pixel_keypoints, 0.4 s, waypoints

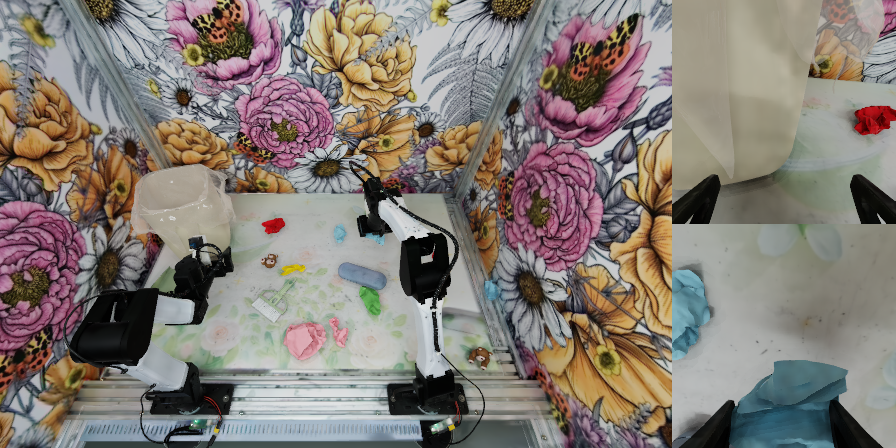R 127 30 1013, -2 39 92, 99 -14 8, 66. L -395 90 935, -8 -57 82, 100 -10 2, 94. Camera 878, 0 -64 -77

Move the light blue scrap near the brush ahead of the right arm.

R554474558542492558554492551 L368581500397539500359544500
